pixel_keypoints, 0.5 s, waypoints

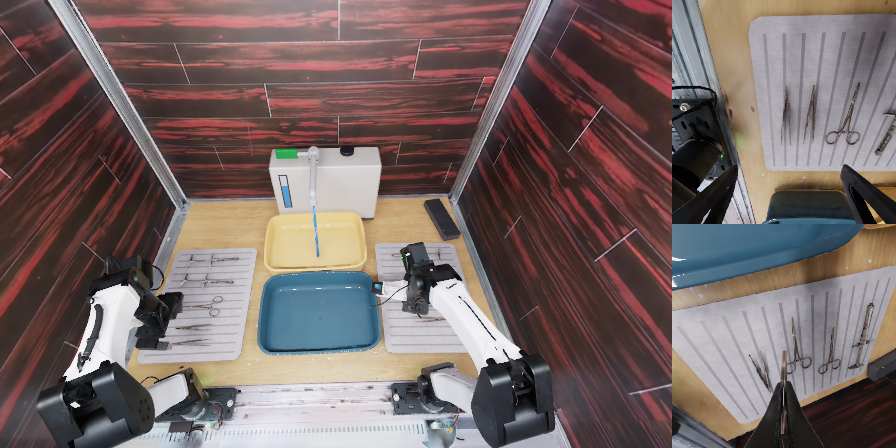R 216 215 837, 6 39 92, 17 -91 38, 5. L -433 277 768, 0 64 77, -3 -77 64, 94. Camera 894, 0 -63 -77

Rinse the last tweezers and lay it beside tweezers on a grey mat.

R601627513591652495590644495 L316628500345623503329692496
